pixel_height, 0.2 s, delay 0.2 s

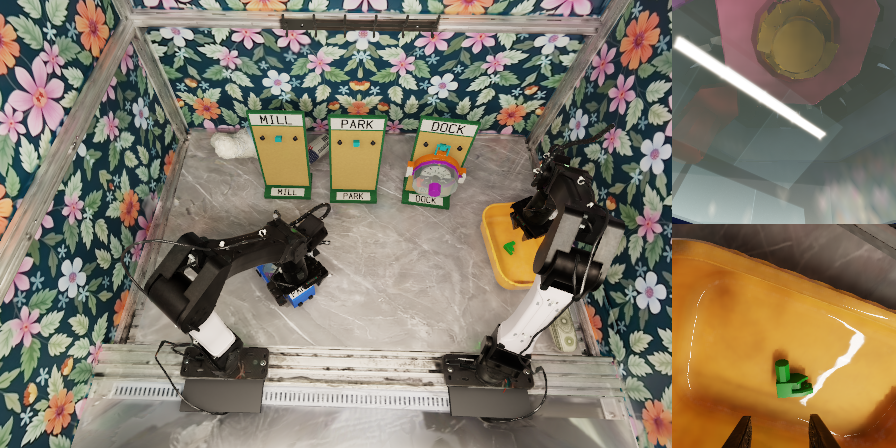R 486 912 513, 3 100 2, 40 1 -92, 35. L -89 952 363, 9 99 -13, 81 0 58, 91. Camera 990, 0 86 51, 100 0 0

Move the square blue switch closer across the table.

R521234079498501501499 L302292038500500500501
